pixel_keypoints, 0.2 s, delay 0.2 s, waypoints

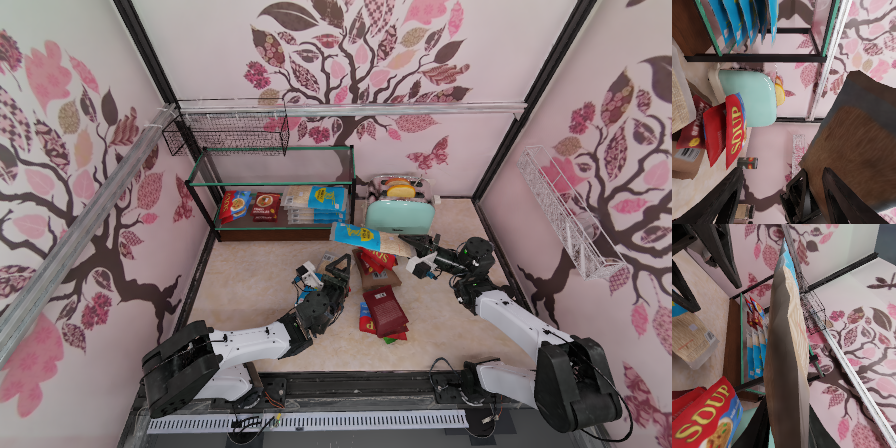R 181 50 747, -88 -37 30, 21 -87 -45, 24. L 28 116 759, 43 -69 58, 0 -65 -76, 65. Camera 883, -1 -64 -77

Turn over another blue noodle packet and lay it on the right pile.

R608552504563535478567519527 L492615495511547489511573498
